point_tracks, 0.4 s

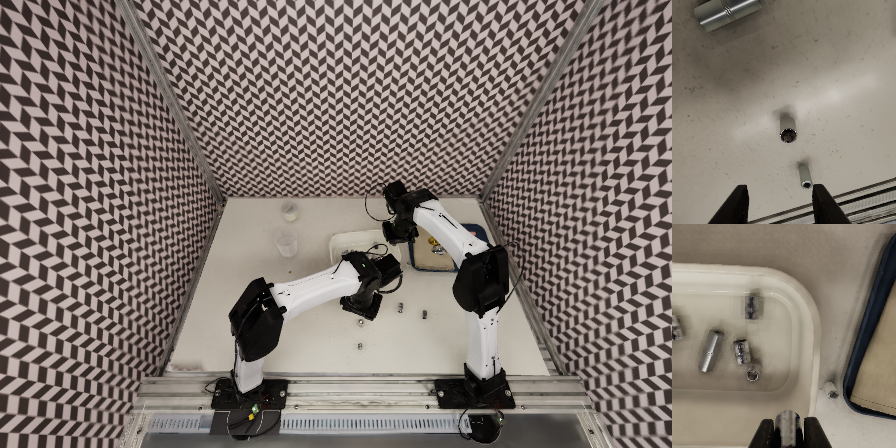R 197 56 923, -3 46 89, 99 -13 10, 16. L 70 253 798, 4 61 79, 92 29 -27, 37. Camera 882, -2 -63 -78
0: (403.5, 224.0, 0.817)
1: (389.6, 241.3, 0.921)
2: (399.9, 239.9, 0.925)
10: (361.6, 294.2, 0.703)
11: (369.4, 314.8, 0.790)
12: (351.0, 307.4, 0.806)

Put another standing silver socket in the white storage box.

0: (391.9, 220.0, 0.838)
1: (382.0, 239.5, 0.938)
2: (387.7, 238.7, 0.940)
10: (363.9, 327.8, 0.696)
11: (370.6, 345.6, 0.782)
12: (351.1, 338.0, 0.796)
